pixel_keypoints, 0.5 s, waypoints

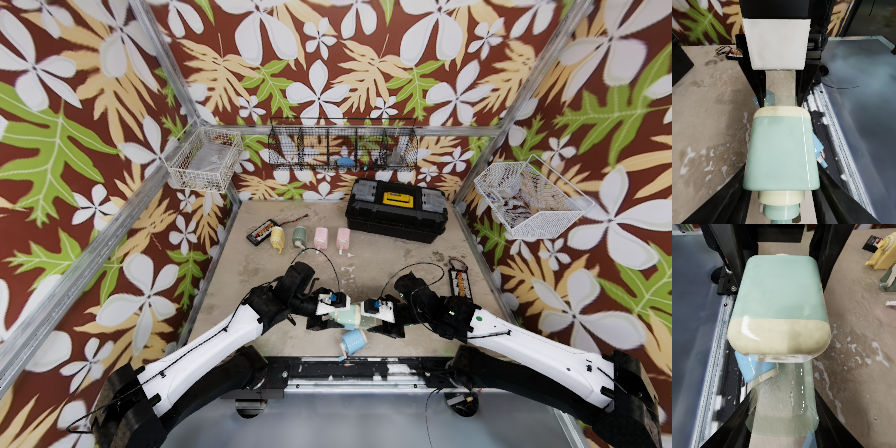R 104 287 626, -72 41 57, 6 -77 63, 52. L 13 263 606, 82 41 40, -8 77 -64, 54. Camera 795, 0 -63 -78

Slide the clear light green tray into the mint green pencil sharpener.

R569634497533652519532636477 L468620501504644524504627481
